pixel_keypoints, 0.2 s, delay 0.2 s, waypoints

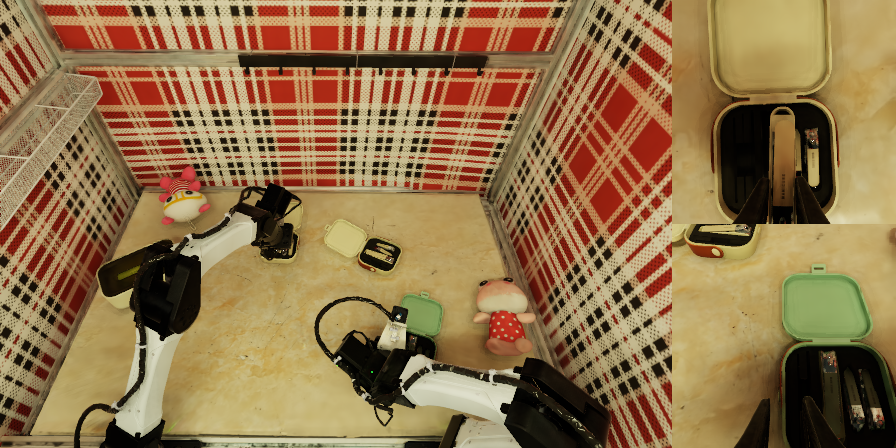R 126 273 851, 24 -9 96, 94 25 -22, 22. L -158 46 1042, 5 22 97, 99 8 -7, 17. Camera 883, 1 -64 -76

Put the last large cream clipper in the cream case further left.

R549716500547676499562683501 L434514503445528503438527501
